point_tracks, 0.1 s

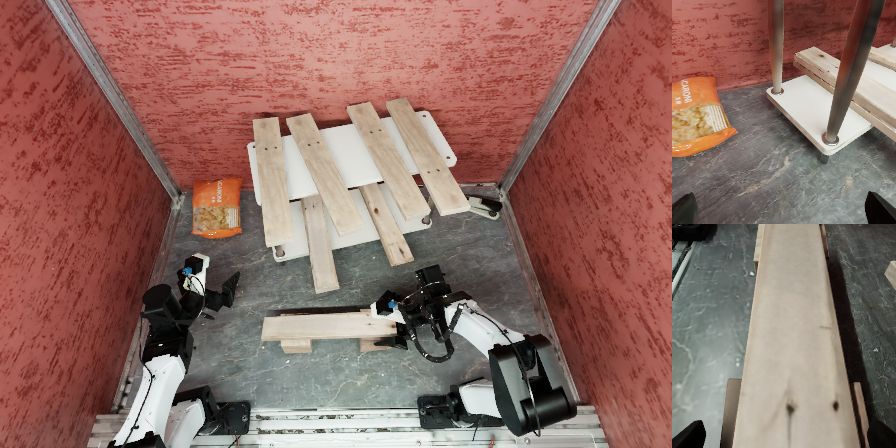R 106 258 922, -82 35 45, -5 -83 56, 91. L -293 119 908, 35 -60 72, 93 28 -22, 93. Camera 1005, -2 -56 -83
0: (420.8, 313.6, 0.868)
1: (380.1, 347.0, 0.892)
2: (375.0, 304.2, 0.953)
10: (189.1, 307.7, 0.821)
11: (239.2, 278.2, 0.895)
12: (200.6, 264.4, 0.920)

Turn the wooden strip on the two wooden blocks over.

0: (421.6, 313.9, 0.867)
1: (380.4, 347.9, 0.887)
2: (375.3, 304.6, 0.951)
10: (189.1, 307.9, 0.821)
11: (239.3, 278.3, 0.896)
12: (200.5, 264.5, 0.920)
